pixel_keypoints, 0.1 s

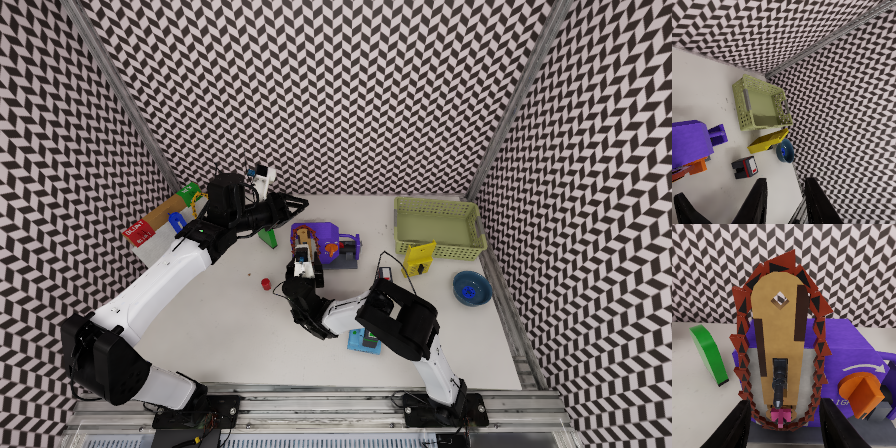R -88 97 882, -5 -69 73, 100 -5 2, 51. L -85 -44 732, 81 -22 54, 48 -29 -83, 25. Camera 878, 0 -63 -78

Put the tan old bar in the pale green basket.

R468602503456551504483549501 L419478535470478508466478504
